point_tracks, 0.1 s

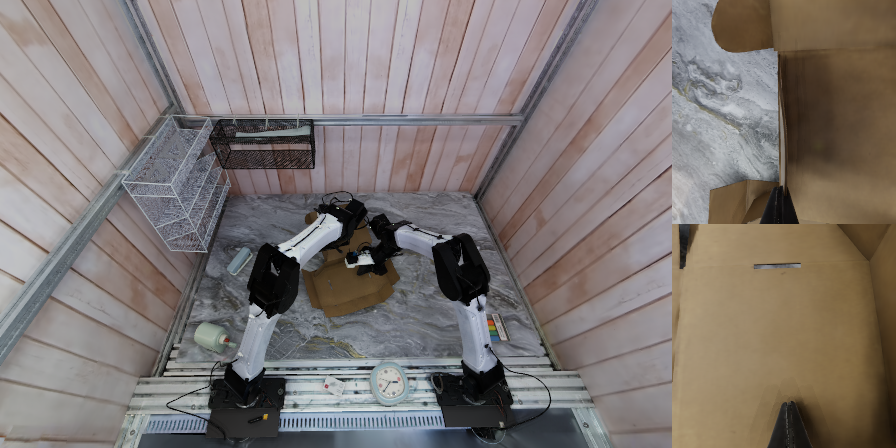R 87 173 973, -55 64 53, -28 -75 60, 0. L -41 65 941, -33 24 91, 91 -16 37, 1. Camera 878, -1 -64 -77
0: (382.1, 253.1, 0.908)
1: (361.4, 275.3, 0.967)
2: (359.5, 270.5, 0.979)
10: (335.7, 235.6, 0.832)
11: (327.0, 242.3, 0.945)
12: (321.3, 243.4, 0.937)

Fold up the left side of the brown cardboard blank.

0: (382.5, 254.7, 0.912)
1: (363.1, 276.9, 0.973)
2: (361.2, 272.2, 0.985)
10: (335.2, 235.7, 0.837)
11: (326.0, 241.8, 0.950)
12: (320.6, 242.9, 0.942)
